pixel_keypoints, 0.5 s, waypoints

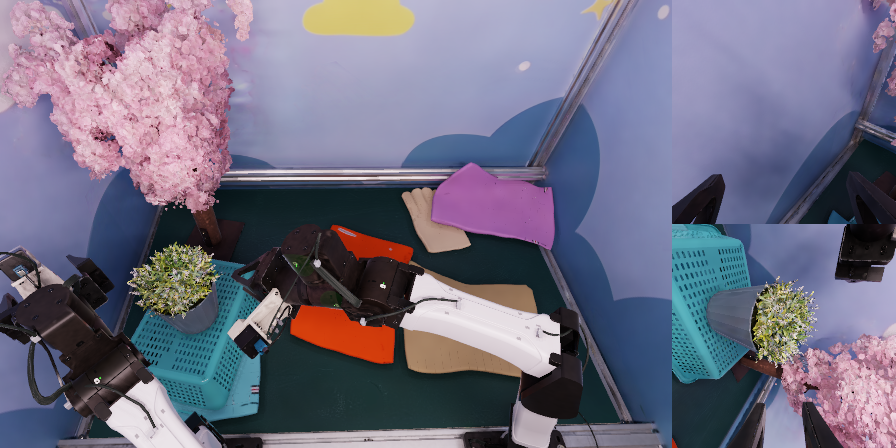R -149 93 619, -85 3 52, -40 -69 -61, 29. L -461 88 595, -75 -43 50, 66 -57 49, 91. Camera 885, 2 -64 -77

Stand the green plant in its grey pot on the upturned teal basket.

R470593504422604509404574506 L240649502245551502172619503
